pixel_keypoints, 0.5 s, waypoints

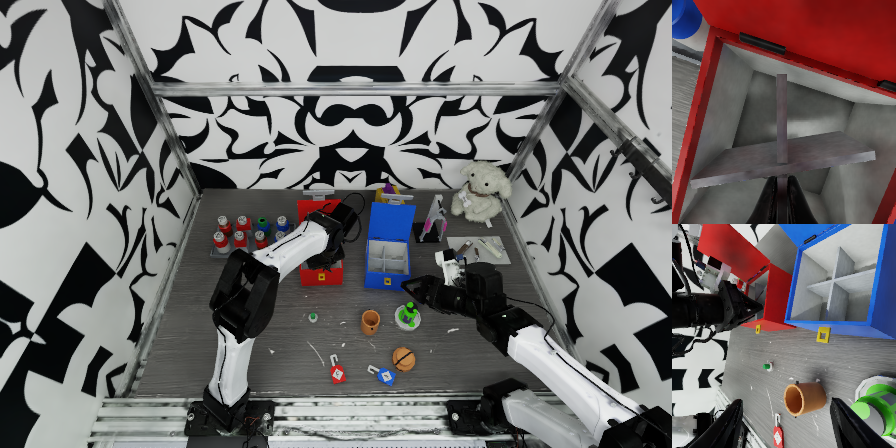R 191 162 814, -71 -9 70, 62 39 68, 62. L -43 107 955, -13 36 92, 94 -26 23, 6. Camera 892, 1 -63 -78

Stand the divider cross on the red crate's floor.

R622614500567589497584603503 L484539505489553504483553510
